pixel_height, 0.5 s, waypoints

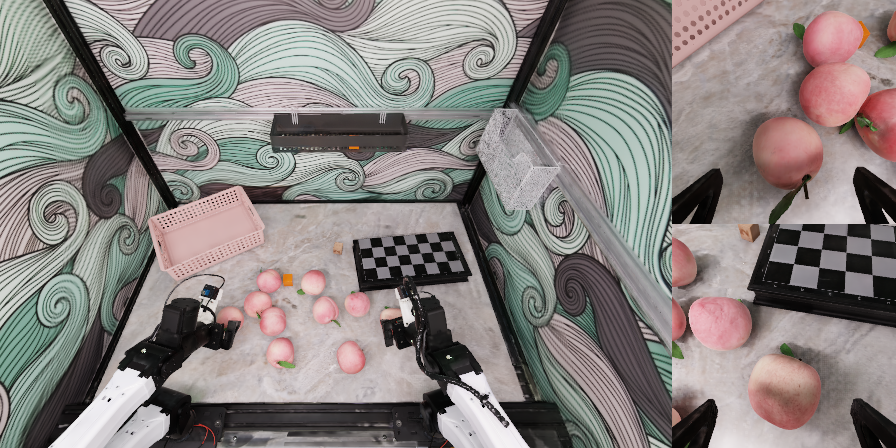R 168 801 352, -21 70 68, 96 0 30, 95. L -312 811 348, 17 74 66, 97 1 -26, 95. Camera 902, 0 76 65, 100 0 0

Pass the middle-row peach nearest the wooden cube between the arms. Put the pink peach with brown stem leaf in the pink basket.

R395322045498502499500 L229321041503500498500
